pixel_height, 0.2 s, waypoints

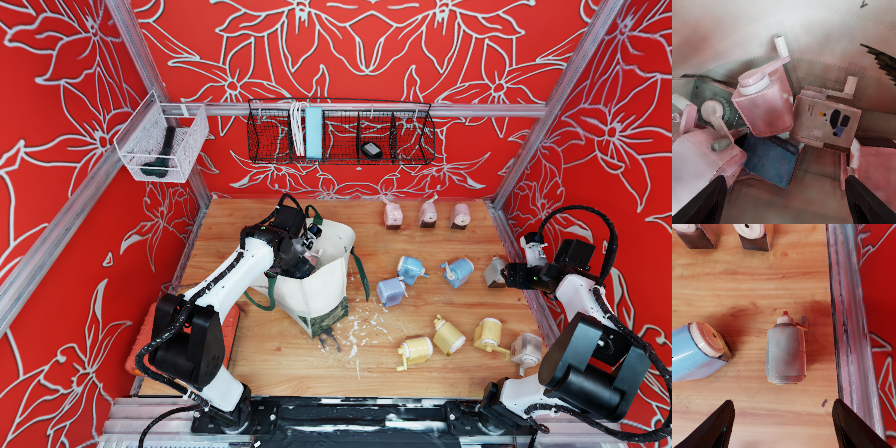R 516 750 470, -1 78 63, 100 1 0, 69. L -111 733 479, 10 93 35, 74 17 -65, 84. Camera 880, 0 76 65, 100 0 0

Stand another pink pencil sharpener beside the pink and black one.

R517273130500500500501 L295263152503500499499
